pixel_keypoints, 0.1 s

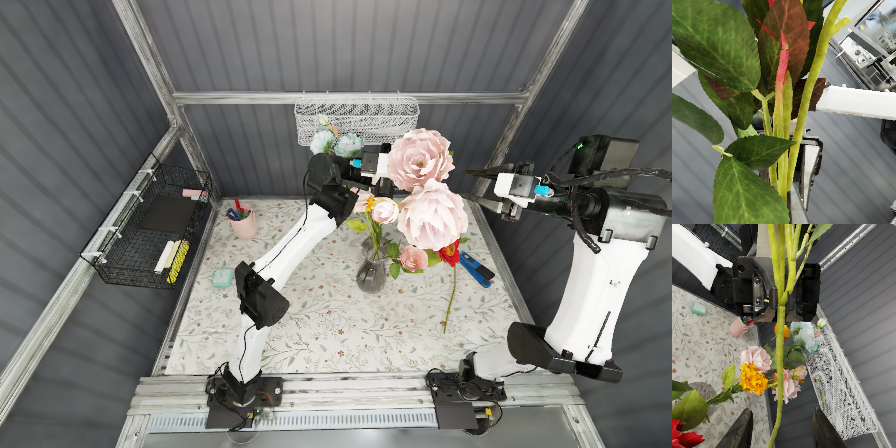R 249 -73 515, -88 -22 41, 19 -97 -13, 39. L 168 -84 483, 85 15 -51, -13 99 6, 5. Camera 894, 0 -63 -78

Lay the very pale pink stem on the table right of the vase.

R707460499627468499635417498 L533424499593438499595421500
